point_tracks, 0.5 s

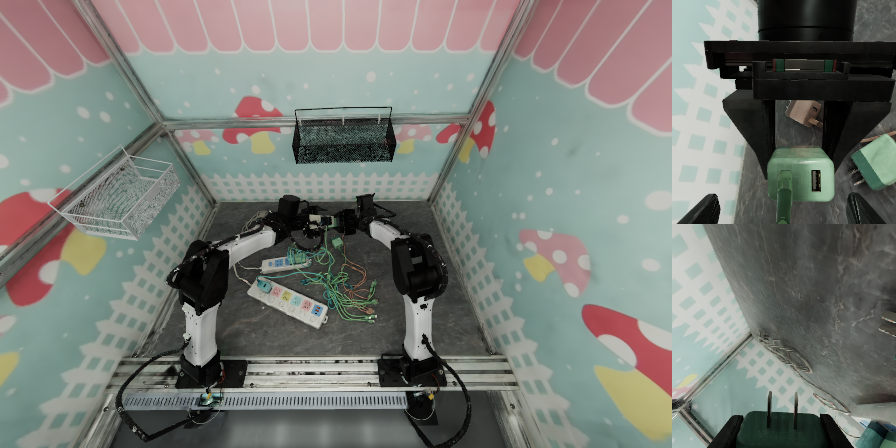R -7 -7 893, -73 1 68, 6 100 4, 41. L -45 -16 852, 74 -10 66, 7 100 6, 70. Camera 795, 0 -63 -77
0: (357.0, 221.7, 0.812)
1: (333.9, 215.1, 0.892)
2: (334.7, 229.5, 0.895)
10: (299.5, 222.7, 0.772)
11: (325.8, 231.0, 0.854)
12: (324.1, 208.9, 0.849)

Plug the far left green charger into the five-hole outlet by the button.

0: (357.1, 221.8, 0.812)
1: (334.2, 220.0, 0.893)
2: (334.5, 224.8, 0.894)
10: (306.2, 224.7, 0.791)
11: (330.8, 232.9, 0.875)
12: (329.1, 211.3, 0.871)
